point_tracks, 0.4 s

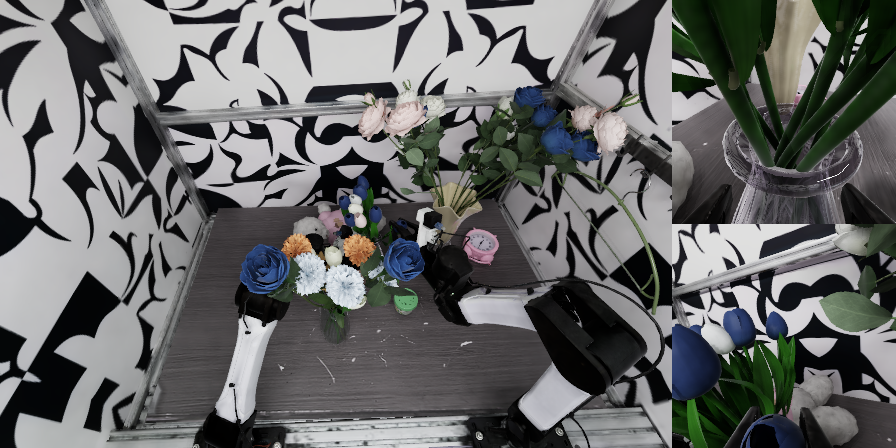R 158 -1 759, -46 -73 51, 87 -25 43, 22. L 102 74 908, 96 -22 17, 27 69 -67, 66. Camera 824, -3 -67 -74
0: (426.1, 260.5, 0.698)
1: (391.0, 225.7, 0.750)
2: (403.7, 221.7, 0.768)
10: (331.6, 257.3, 0.887)
11: (374.2, 258.9, 0.879)
12: (364.4, 238.0, 0.937)

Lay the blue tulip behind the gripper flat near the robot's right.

0: (441.8, 224.6, 0.605)
1: (399.4, 191.8, 0.667)
2: (412.4, 188.2, 0.683)
10: (331.6, 257.3, 0.887)
11: (374.1, 258.6, 0.880)
12: (364.6, 238.3, 0.936)
